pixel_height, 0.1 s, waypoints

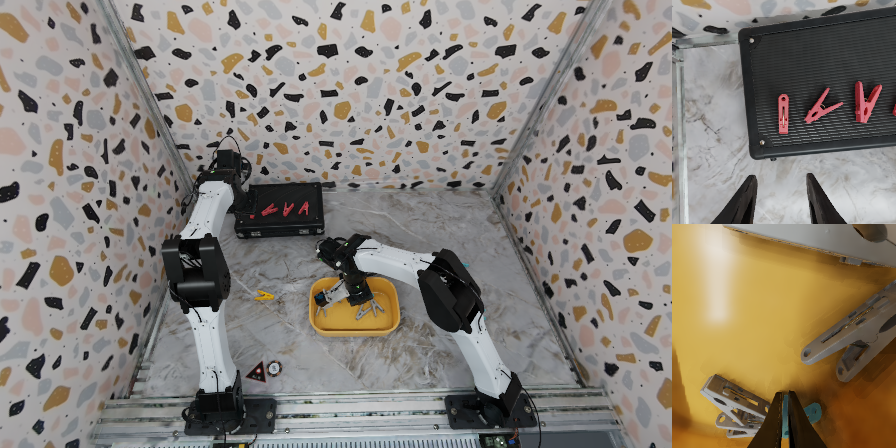R 79 860 426, 13 99 0, -32 4 95, 4. L -262 724 658, -2 88 47, 100 4 -2, 41. Camera 879, 1 77 64, 100 -2 0

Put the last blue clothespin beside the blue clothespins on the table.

R359300019498499498496 L246208154499500501501
